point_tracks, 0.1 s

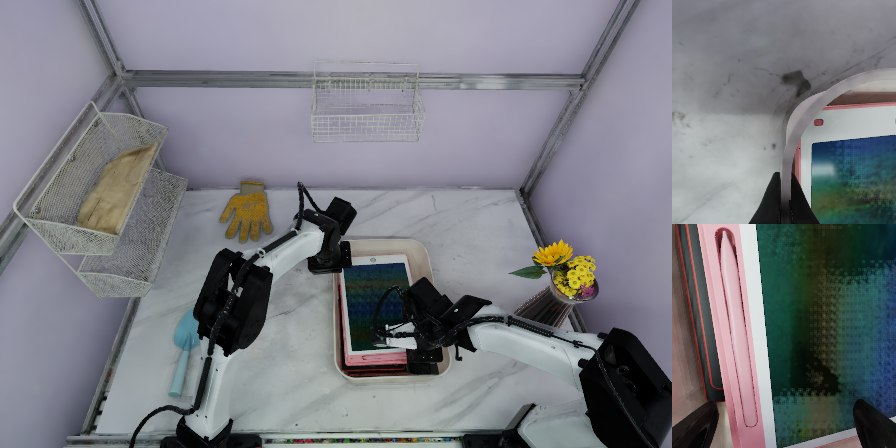R 166 271 869, -22 44 87, -1 -89 45, 94. L -6 112 978, 12 43 89, 99 -11 -8, 4. Camera 895, 1 -63 -77
0: (432.5, 333.0, 0.764)
1: (411.7, 369.7, 0.843)
2: (406.7, 317.9, 0.894)
10: (327.2, 250.5, 0.871)
11: (338.3, 267.3, 0.977)
12: (329.0, 268.2, 0.979)

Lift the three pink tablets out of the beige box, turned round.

0: (433.1, 334.2, 0.770)
1: (412.8, 369.2, 0.852)
2: (407.5, 317.4, 0.901)
10: (327.3, 250.0, 0.871)
11: (337.0, 267.3, 0.978)
12: (329.3, 267.9, 0.979)
